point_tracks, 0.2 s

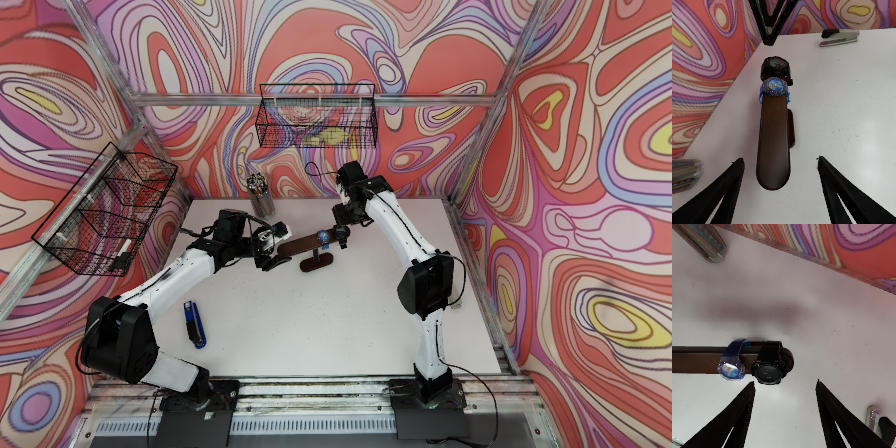R 38 -14 888, -17 27 95, 93 -27 24, 62. L -158 72 855, 70 7 71, 34 84 -42, 75. Camera 899, 0 -63 -78
0: (357.1, 207.2, 0.774)
1: (335.9, 223.1, 0.878)
2: (359.8, 216.2, 0.898)
10: (247.3, 247.5, 0.770)
11: (288.1, 261.7, 0.835)
12: (279.8, 234.4, 0.875)

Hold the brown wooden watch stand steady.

0: (357.2, 207.2, 0.774)
1: (336.2, 223.0, 0.878)
2: (359.8, 216.2, 0.898)
10: (246.8, 243.5, 0.764)
11: (288.5, 256.6, 0.830)
12: (279.7, 228.7, 0.866)
